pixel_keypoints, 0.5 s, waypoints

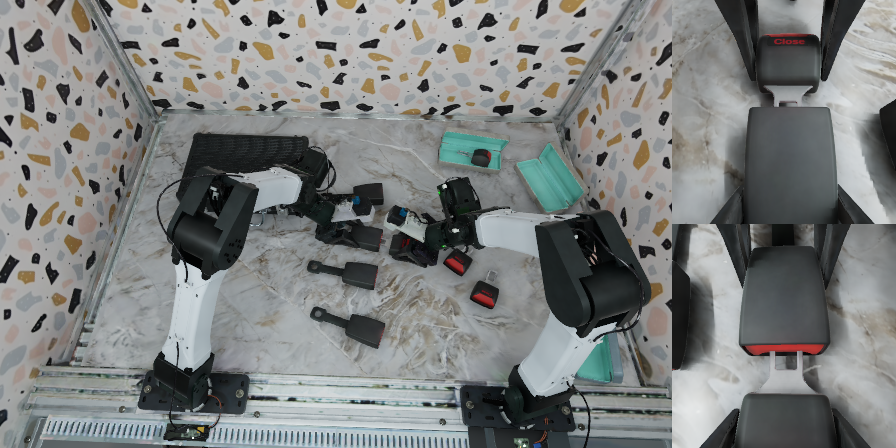R 147 51 908, -64 23 73, 28 -82 50, 51. L 50 26 919, 75 50 44, -25 82 -51, 48. Camera 823, 0 -51 -86

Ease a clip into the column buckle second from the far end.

R610518499565543511567525487 L480487513514535531516523508
